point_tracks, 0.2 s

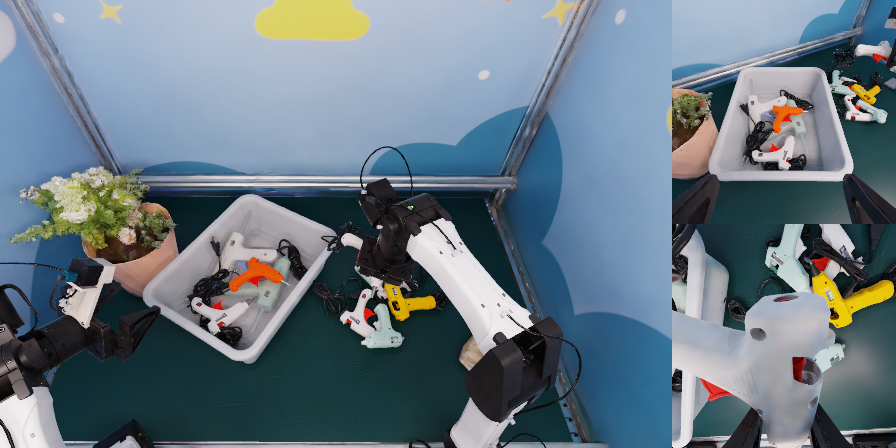R 85 105 801, -13 47 87, 95 32 -3, 34. L -334 127 641, 44 -31 84, 87 38 -32, 91. Camera 895, 1 -65 -76
0: (391.8, 250.8, 0.696)
1: (364.7, 270.7, 0.802)
2: (389.6, 279.2, 0.800)
10: (56.3, 342.5, 0.540)
11: (156.9, 316.1, 0.623)
12: (109.6, 286.6, 0.658)

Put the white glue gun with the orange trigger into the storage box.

0: (377.8, 251.8, 0.690)
1: (358.2, 273.5, 0.795)
2: (367.1, 277.7, 0.793)
10: (56.2, 342.4, 0.540)
11: (157.1, 316.2, 0.623)
12: (109.3, 286.4, 0.658)
